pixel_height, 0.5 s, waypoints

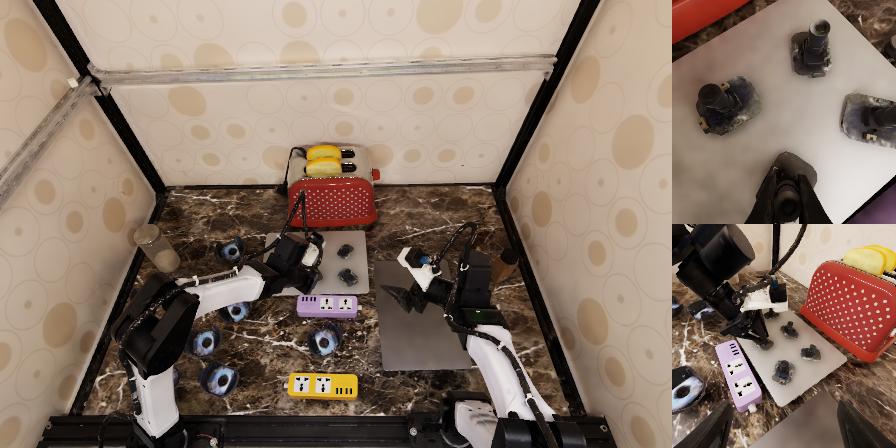R 109 717 405, -77 31 56, 57 -7 82, 75. L -93 860 493, 36 79 49, 81 -1 -58, 16. Camera 903, -3 79 61, 100 3 0

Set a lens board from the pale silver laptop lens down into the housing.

R381279178530499478499 L312270062489498494489
